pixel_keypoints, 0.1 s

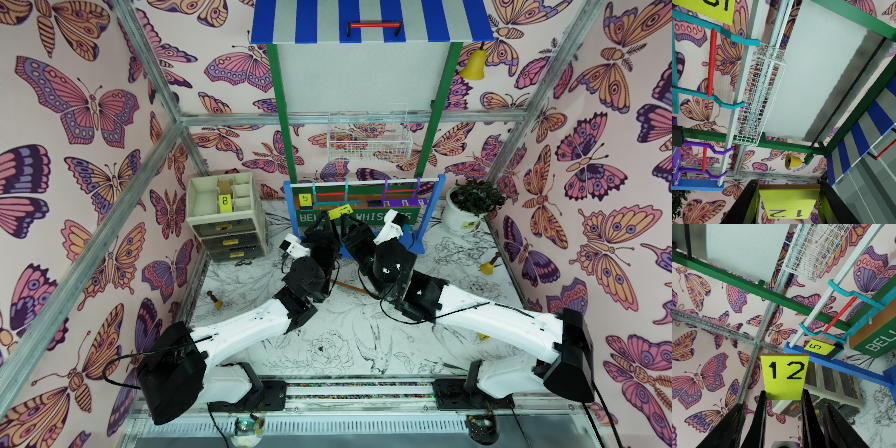R 31 0 670, -42 -68 60, 38 47 80, 50. L -22 -12 703, 12 -88 46, -36 -47 -81, 35. Camera 903, -1 -63 -78

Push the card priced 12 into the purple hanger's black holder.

R533553516505484508515507517 L485560500488486504495500496
